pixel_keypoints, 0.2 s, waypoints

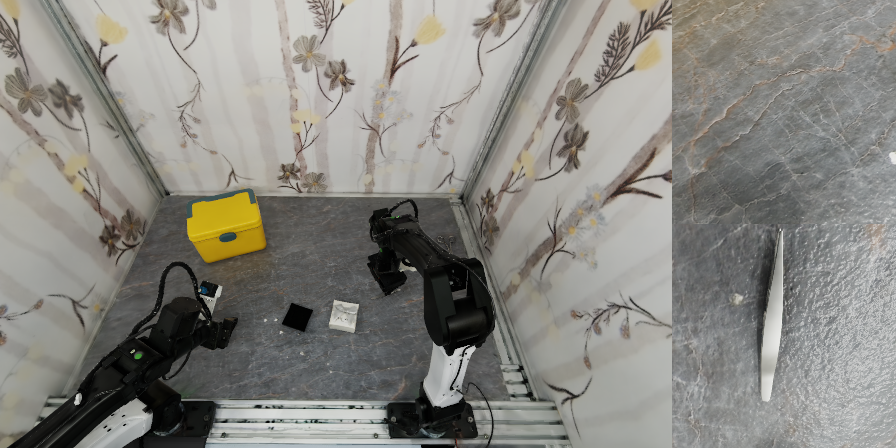R 132 171 898, -3 67 74, 40 69 -60, 49. L -299 240 815, 21 -6 97, 95 24 -19, 82. Camera 886, 1 -64 -77

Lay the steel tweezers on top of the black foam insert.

R555549491543572492553598499 L354666501404648500367630502
